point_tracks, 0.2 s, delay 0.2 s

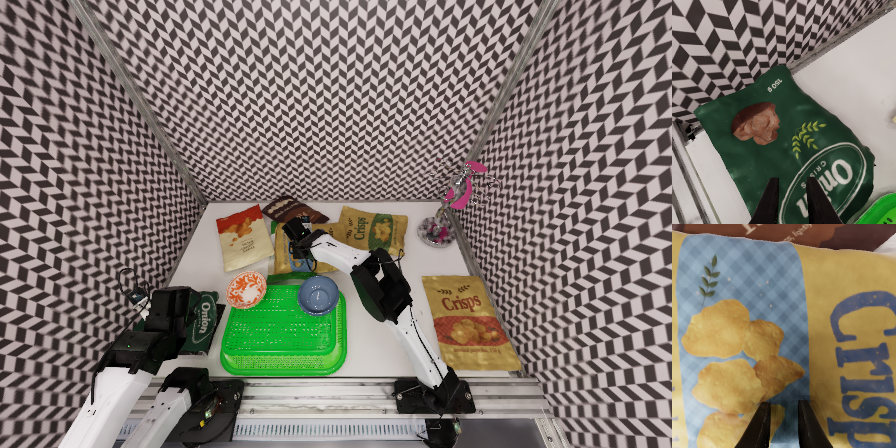R -110 94 892, -14 12 98, 99 -8 15, 18. L -449 250 636, -58 9 81, 60 -62 50, 19. Camera 793, -1 -64 -77
0: (307.7, 248.4, 0.774)
1: (302.1, 249.3, 0.889)
2: (312.1, 248.4, 0.895)
10: (170.7, 328.7, 0.539)
11: (176.7, 310.7, 0.645)
12: (162.9, 322.5, 0.626)

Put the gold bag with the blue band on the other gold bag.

0: (307.3, 248.8, 0.777)
1: (301.4, 249.6, 0.892)
2: (311.6, 248.6, 0.897)
10: (170.8, 328.6, 0.539)
11: (177.2, 310.4, 0.646)
12: (162.5, 322.9, 0.625)
